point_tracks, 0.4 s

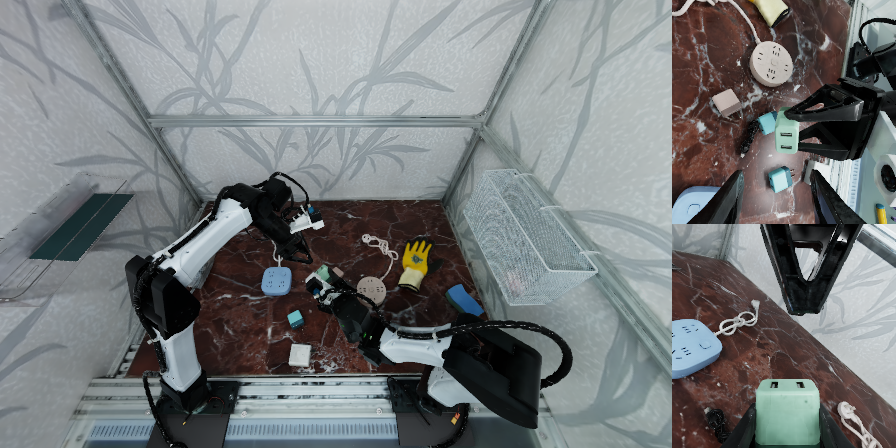R -31 154 696, -43 -56 71, 72 -68 -11, 40. L -83 88 674, 61 63 48, 26 41 -87, 49. Camera 797, 0 -64 -77
0: (344.1, 310.1, 0.611)
1: (318.3, 283.2, 0.699)
2: (332.9, 269.8, 0.692)
10: (275.7, 228.7, 0.616)
11: (308.6, 261.6, 0.644)
12: (304.9, 248.9, 0.704)

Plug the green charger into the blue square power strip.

0: (343.1, 307.1, 0.606)
1: (320.0, 274.6, 0.683)
2: (325.1, 270.1, 0.681)
10: (276.2, 230.2, 0.615)
11: (308.7, 264.1, 0.637)
12: (305.5, 252.0, 0.698)
